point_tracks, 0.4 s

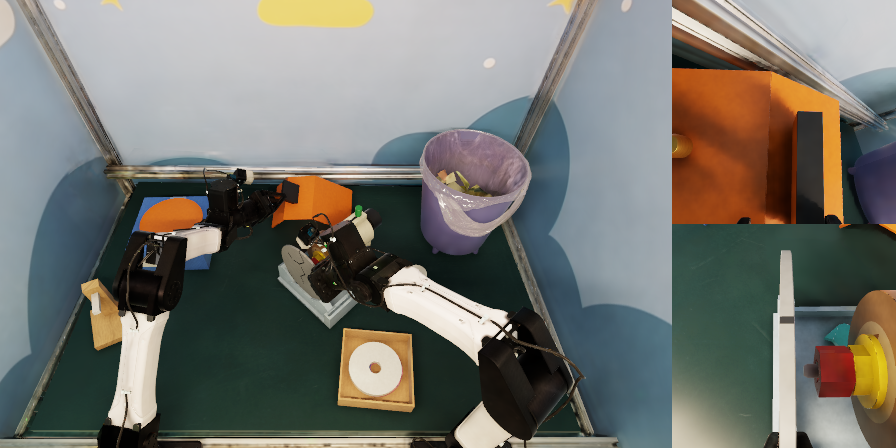R -42 110 848, -50 10 86, 71 -53 47, 5. L -159 -67 1080, 67 -35 66, 56 -36 -75, 33. Camera 882, 2 -64 -76
0: (345.3, 275.2, 0.745)
1: (312.6, 277.7, 0.843)
2: (320.9, 271.0, 0.854)
10: (243.1, 213.9, 1.001)
11: (283.1, 195.8, 1.060)
12: (274.6, 203.5, 1.100)

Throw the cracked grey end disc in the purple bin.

0: (337.2, 259.9, 0.682)
1: (302.5, 258.6, 0.780)
2: (310.2, 253.3, 0.789)
10: (228.5, 217.4, 0.951)
11: (273.1, 200.8, 1.009)
12: (262.4, 204.1, 1.049)
